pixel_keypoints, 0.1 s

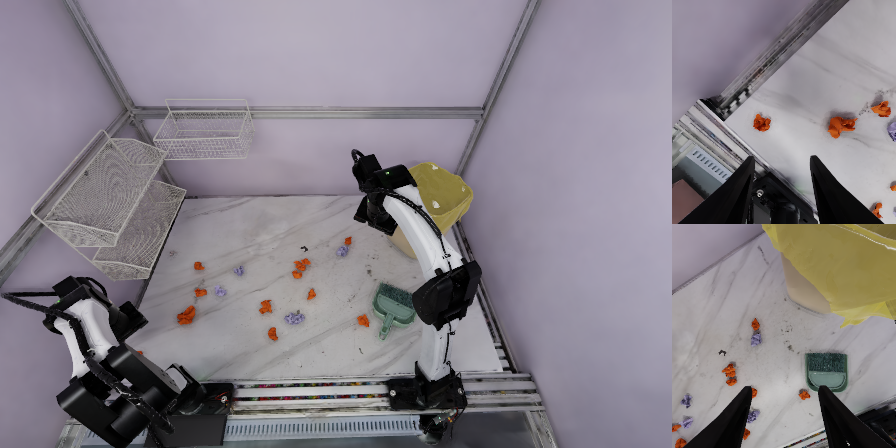R 116 0 825, 9 34 94, 88 40 -23, 65. L -537 284 760, -17 52 84, 65 -58 49, 52. Camera 897, 2 -63 -78

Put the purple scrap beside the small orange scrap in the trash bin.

R535485492520496495549520491 L274645500311644502281679498
